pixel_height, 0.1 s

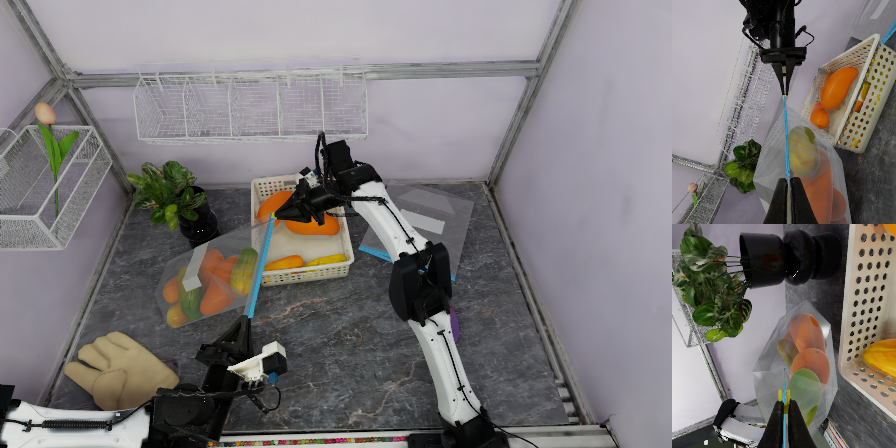R -132 663 573, -92 39 -10, 40 92 -5, 7. L -179 671 309, 19 -2 98, 37 93 -5, 1. Camera 875, 0 77 63, 100 1 0

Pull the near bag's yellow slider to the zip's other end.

R282211216501500501493 L241323204499497500499
